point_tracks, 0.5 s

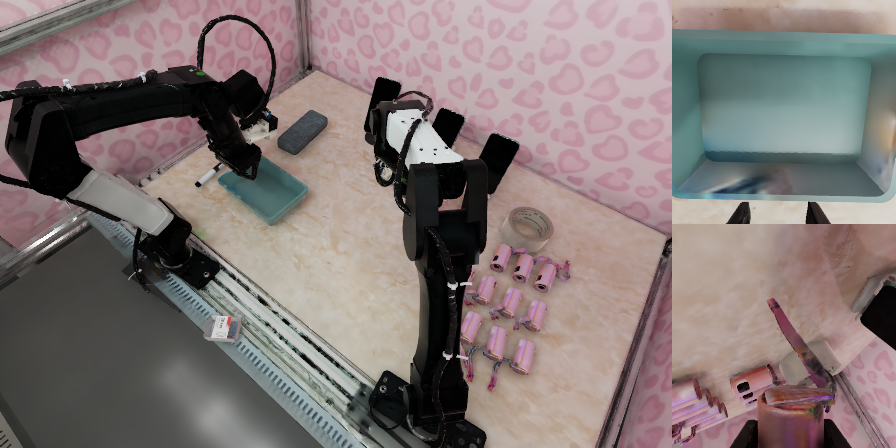R 219 -65 804, 64 43 63, 45 -88 14, 30. L -203 -120 845, 12 46 88, 76 53 -38, 28. Camera 733, 0 -58 -81
0: (407.7, 164.7, 0.728)
1: (431.5, 204.1, 0.801)
2: (441.0, 184.0, 0.808)
10: (227.4, 136.9, 0.739)
11: (254.2, 176.8, 0.836)
12: (240.3, 166.8, 0.854)

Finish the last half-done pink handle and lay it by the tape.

0: (439.7, 164.2, 0.689)
1: (453.3, 200.8, 0.777)
2: (460.8, 194.5, 0.775)
10: (227.4, 136.9, 0.740)
11: (254.4, 176.9, 0.836)
12: (240.2, 166.7, 0.855)
